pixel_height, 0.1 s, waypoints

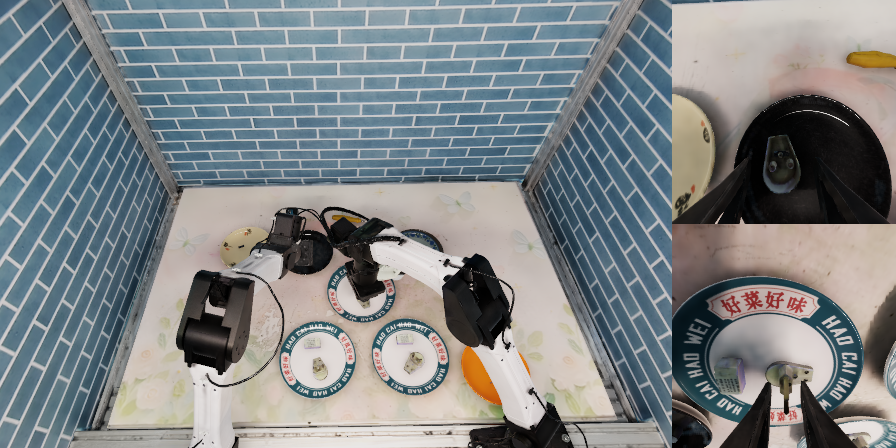R 56 864 447, -1 100 -1, 36 -1 -93, 28. L -125 868 586, 5 78 62, 100 -1 -7, 63. Camera 899, -1 79 62, 100 1 0

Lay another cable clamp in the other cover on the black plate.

R362295028500499500501 L296252024498500500500
